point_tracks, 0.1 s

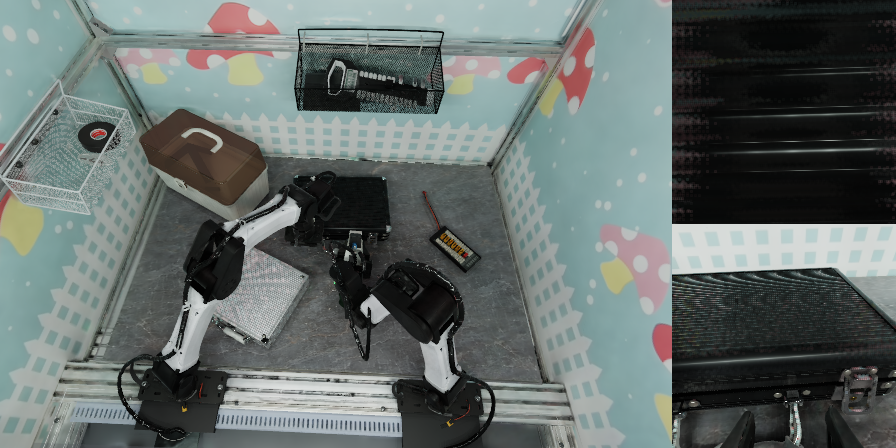R 51 62 1006, 8 -68 73, 100 9 -2, 41. L -88 56 1039, -2 44 90, 100 5 -1, 24. Camera 945, 2 -53 -85
0: (352.3, 279.5, 0.919)
1: (343.3, 244.9, 1.007)
2: (364.9, 246.8, 1.006)
10: (303.3, 225.2, 0.931)
11: (313.5, 243.7, 1.039)
12: (298.3, 242.8, 1.039)

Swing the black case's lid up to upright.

0: (352.4, 280.4, 0.922)
1: (343.6, 245.9, 1.010)
2: (365.1, 247.8, 1.008)
10: (304.1, 225.5, 0.932)
11: (310.7, 243.8, 1.039)
12: (303.8, 243.4, 1.039)
